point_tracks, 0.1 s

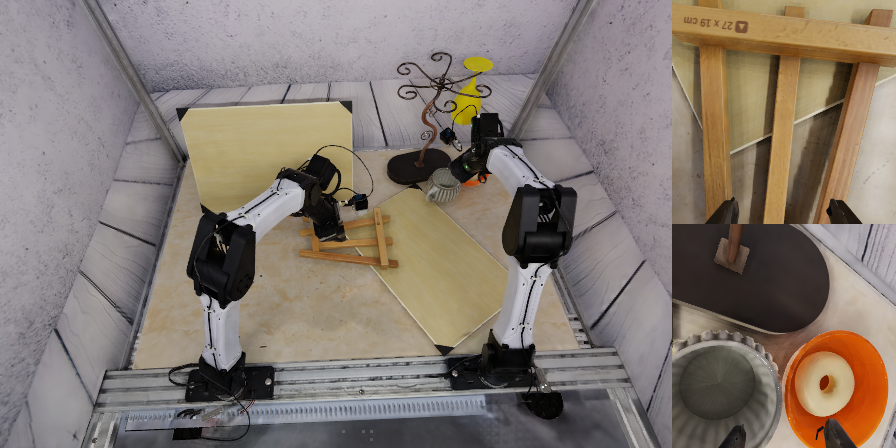R 368 -165 1031, 1 1 100, 80 -60 0, 43. L 10 17 939, 46 44 77, 17 81 -56, 47. Camera 891, -2 -55 -83
0: (475.7, 160.5, 0.911)
1: (451.5, 174.8, 1.031)
2: (468.6, 162.1, 1.031)
10: (317.5, 209.4, 0.847)
11: (342.0, 240.7, 0.920)
12: (337.6, 220.3, 0.958)

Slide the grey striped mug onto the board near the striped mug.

0: (475.1, 160.4, 0.913)
1: (449.1, 174.7, 1.032)
2: (466.2, 162.0, 1.034)
10: (323.8, 208.4, 0.848)
11: (344.9, 241.6, 0.922)
12: (342.3, 221.3, 0.959)
